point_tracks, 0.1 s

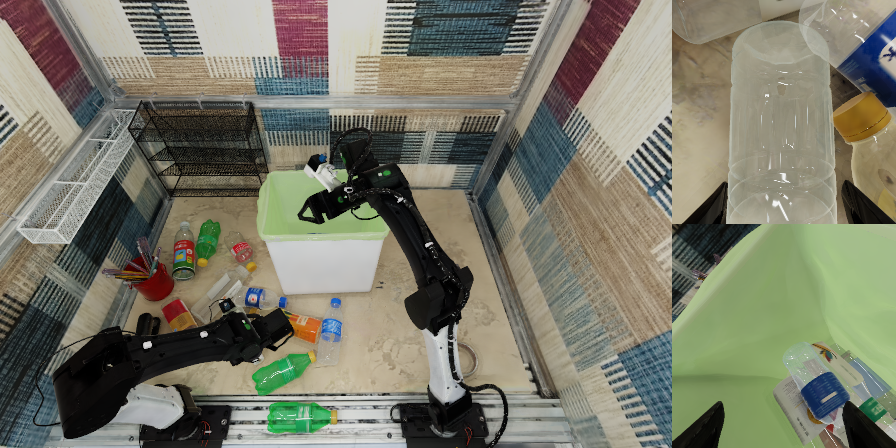R -56 -35 812, -73 26 63, 54 -34 77, 82. L -236 304 875, -27 22 94, 81 -48 35, 73. Camera 914, 0 -61 -79
0: (350.1, 194.8, 0.737)
1: (300.3, 216.6, 0.773)
2: (324.9, 204.1, 0.851)
10: (248.8, 343.3, 0.763)
11: (263.2, 327.7, 0.891)
12: (231.6, 348.6, 0.859)

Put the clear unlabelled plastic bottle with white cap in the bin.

0: (360.9, 201.7, 0.647)
1: (302.3, 223.8, 0.679)
2: (325.9, 201.7, 0.755)
10: (248.2, 344.8, 0.771)
11: (254.8, 333.3, 0.892)
12: (237.0, 344.8, 0.873)
